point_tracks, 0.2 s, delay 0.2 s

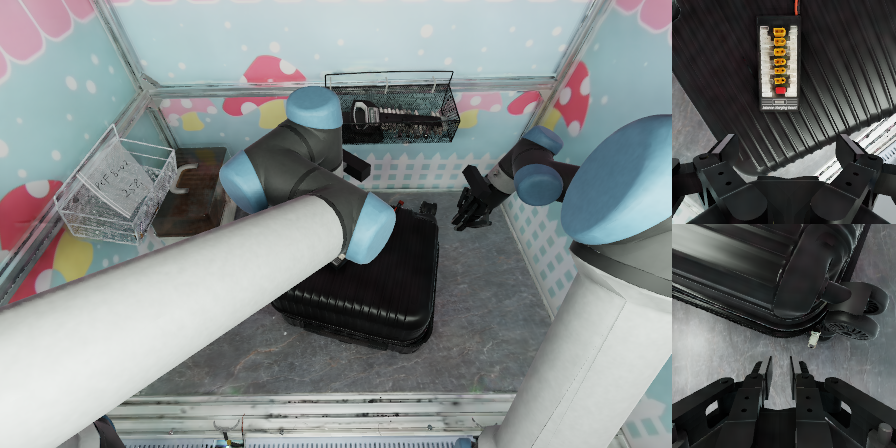R 343 -4 876, -36 62 70, -12 -77 62, 17. L -18 13 661, 4 60 80, 73 53 -44, 85. Camera 880, -1 -63 -78
0: (489.8, 193.1, 0.793)
1: (461.9, 227.9, 0.865)
2: (457.0, 217.6, 0.888)
10: (323.1, 190.8, 0.566)
11: (345.8, 244.0, 0.638)
12: (310.1, 217.2, 0.684)

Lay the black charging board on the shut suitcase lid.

done
